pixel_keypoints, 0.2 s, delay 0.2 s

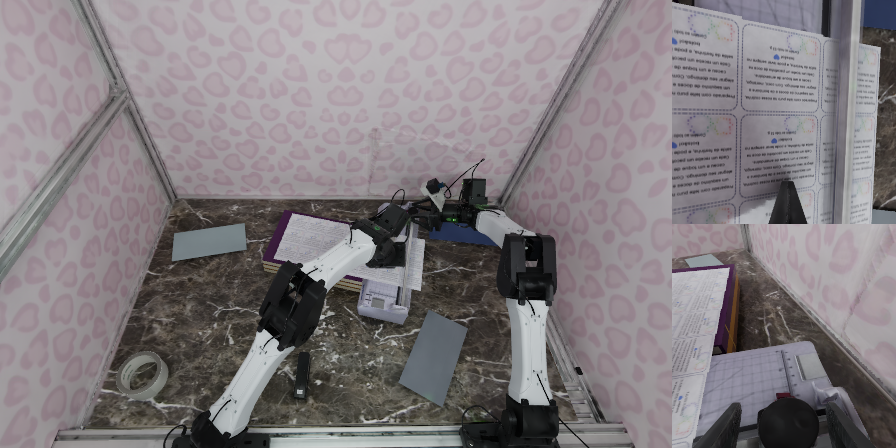R 239 -40 1079, -87 -6 49, 40 -68 62, 60. L 157 107 982, 34 34 88, 93 -2 -35, 0. Camera 889, 3 -65 -76

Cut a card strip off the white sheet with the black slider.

R616484500574489509579472492 L541551510553570509546568508
